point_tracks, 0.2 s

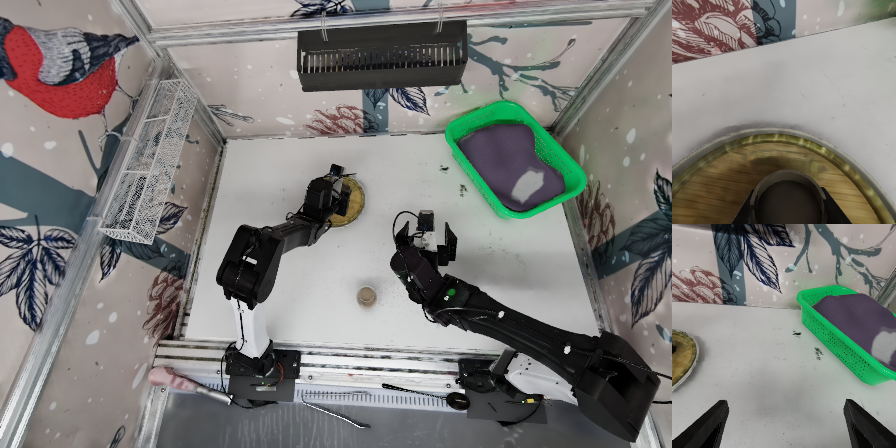R 217 8 773, 23 -72 65, 96 4 -29, 87. L 22 -105 1014, 42 -48 77, 90 33 -28, 41. Camera 925, -11 -40 -91
0: (424.2, 267.8, 0.695)
1: (403.9, 226.3, 0.789)
2: (450.0, 228.2, 0.758)
10: (326.0, 207.3, 0.922)
11: (351.8, 193.6, 1.005)
12: (334.3, 187.7, 1.023)

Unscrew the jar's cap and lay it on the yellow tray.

0: (440.3, 258.6, 0.689)
1: (414.4, 221.2, 0.788)
2: (460.9, 220.7, 0.762)
10: (325.7, 208.0, 0.938)
11: (348.6, 192.2, 1.022)
12: (334.7, 187.6, 1.035)
